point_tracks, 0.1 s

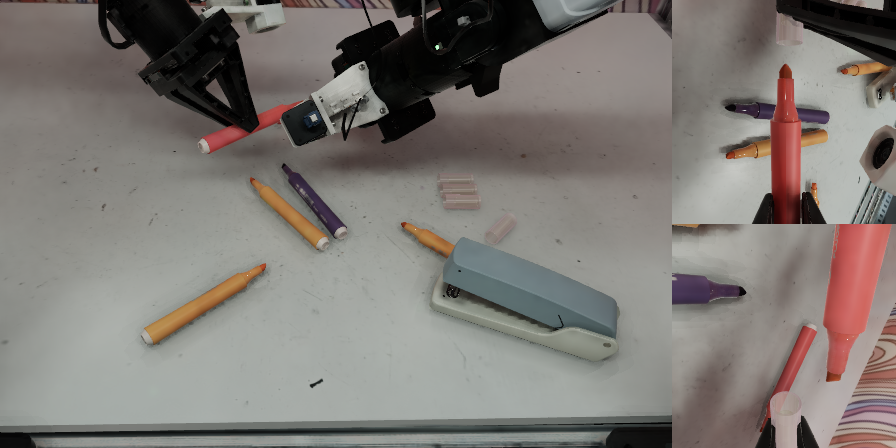R 7 -124 599, -49 10 86, -45 -88 -16, 14. L -91 -100 544, 57 70 43, 57 4 -82, 14. Camera 411, 3 -70 -71
0: (412.4, 68.4, 0.495)
1: (350.2, 121.2, 0.601)
2: (335.8, 91.8, 0.596)
10: (152.7, 12.1, 0.493)
11: (249.4, 117.8, 0.530)
12: (233.9, 121.9, 0.558)

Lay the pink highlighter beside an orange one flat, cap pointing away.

0: (408.6, 47.3, 0.487)
1: (339.3, 89.1, 0.591)
2: (331.7, 70.8, 0.587)
10: (150.3, 7.1, 0.493)
11: (248.5, 110.5, 0.529)
12: (240.1, 114.6, 0.546)
